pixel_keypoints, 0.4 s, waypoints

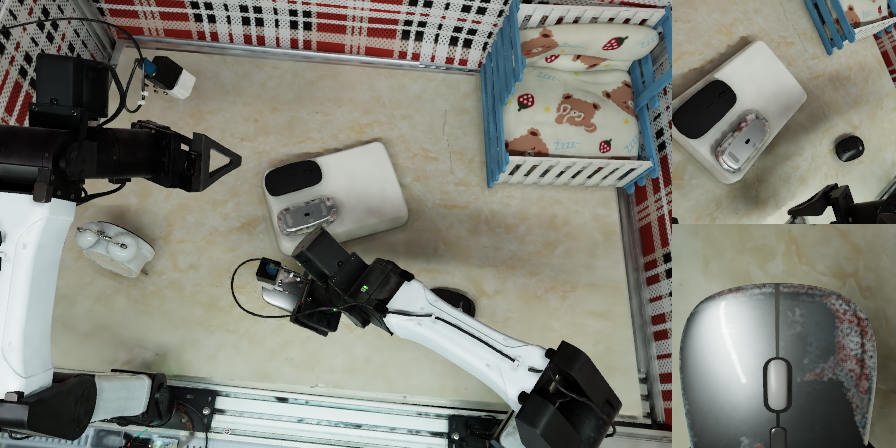R -56 129 825, -49 23 84, 27 -88 40, 55. L -167 -93 656, 67 -9 74, 73 26 -63, 86. Camera 919, 2 -34 -94

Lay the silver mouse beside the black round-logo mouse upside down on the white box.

R531516515462518474468488447 L318368597421367549388426561
